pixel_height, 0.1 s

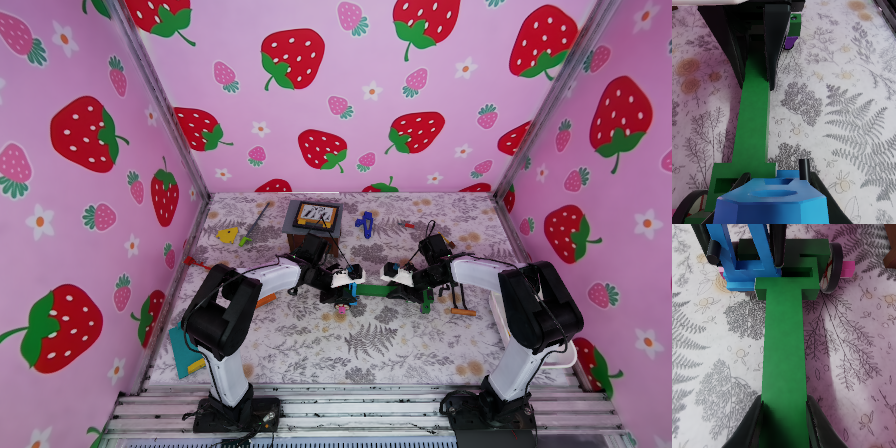R 156 840 432, -71 70 6, 8 0 100, 28. L 39 814 413, 76 65 -4, -8 3 -100, 39. Camera 885, -1 77 64, 100 1 0

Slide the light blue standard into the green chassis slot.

R391291046500501500472 L352295071497502500461
